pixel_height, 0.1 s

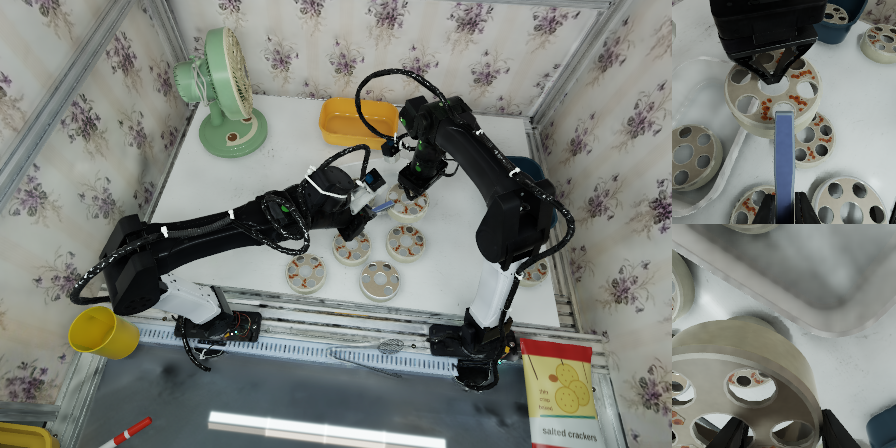R 196 734 504, 0 100 0, 71 0 70, 40. L 75 692 415, 70 60 38, 48 -1 -88, 10. Camera 894, 0 87 49, 100 0 0

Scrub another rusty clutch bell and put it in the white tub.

R417193154499504500460 L365217193499499503490
